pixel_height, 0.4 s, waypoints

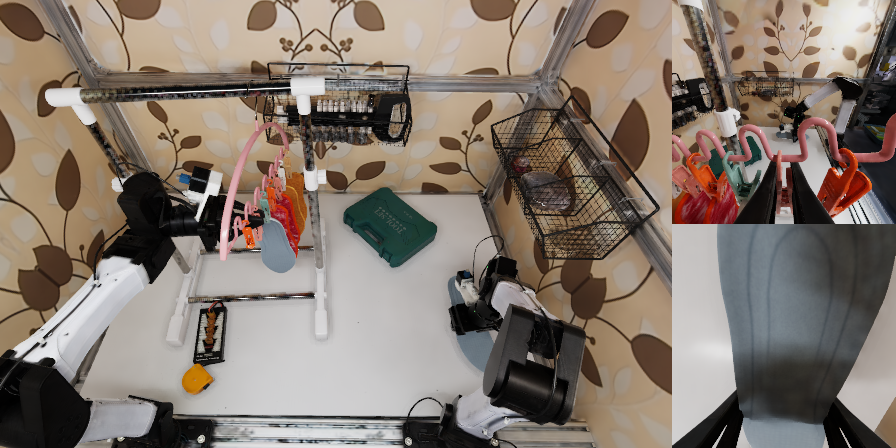R 333 854 372, -1 99 17, 99 -1 15, 71. L -146 488 416, 100 1 5, 5 -1 -100, 14. Camera 887, 0 77 64, 100 0 0

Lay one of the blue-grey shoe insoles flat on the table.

R466332014495499501497 L256218398500500500494
